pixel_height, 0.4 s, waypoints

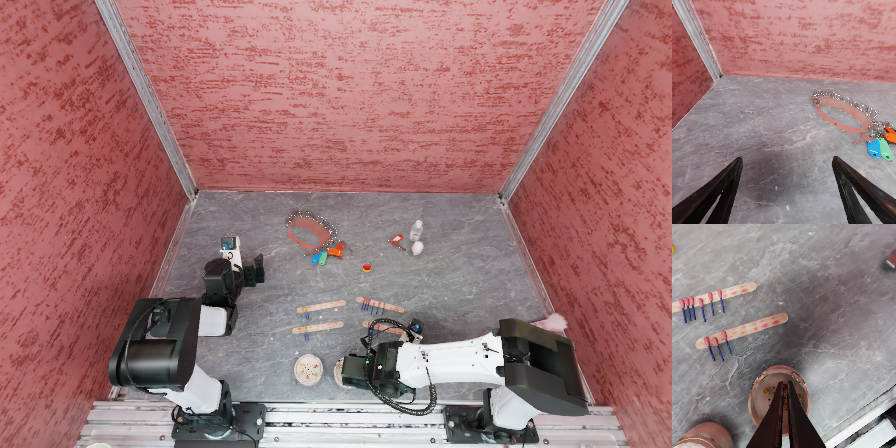R 172 834 256, 29 82 49, 86 0 -51, 4. L -249 783 513, 3 37 93, 100 -7 0, 92. Camera 882, 1 77 63, 100 -1 0

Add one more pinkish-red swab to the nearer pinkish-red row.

R410352087502500502496 L244258099500500500501
